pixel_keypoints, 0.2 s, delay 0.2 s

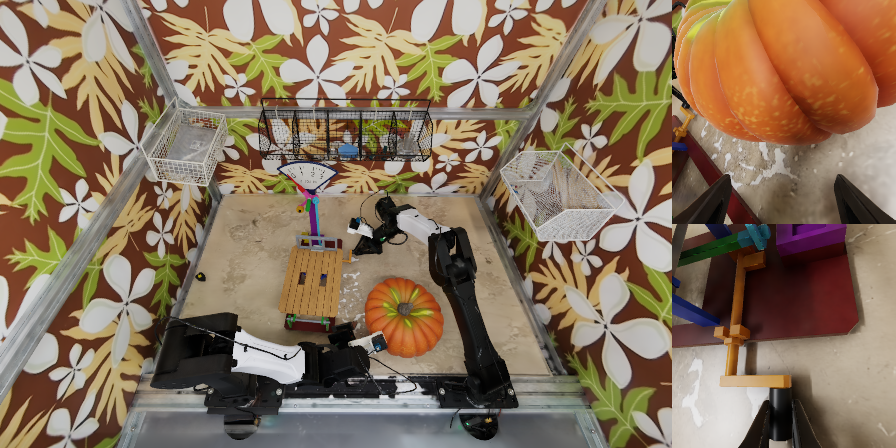R 81 101 1028, -68 56 47, 10 -57 81, 15. L 64 318 790, 48 -10 87, 39 91 -11, 74. Camera 881, 0 -63 -78

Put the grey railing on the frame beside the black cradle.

R548515450522542469522535459 L503700500530693499515642500
